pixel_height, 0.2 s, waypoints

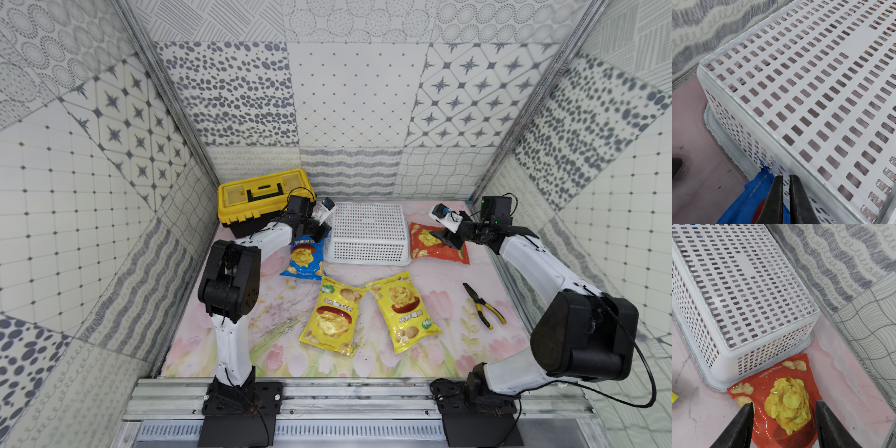R 328 611 480, -46 63 63, 53 -38 76, 44. L -30 699 547, 57 66 49, 65 0 -76, 8. Camera 799, 0 78 63, 100 0 0

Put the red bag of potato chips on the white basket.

R436234172483513503494 L328228100500500500501
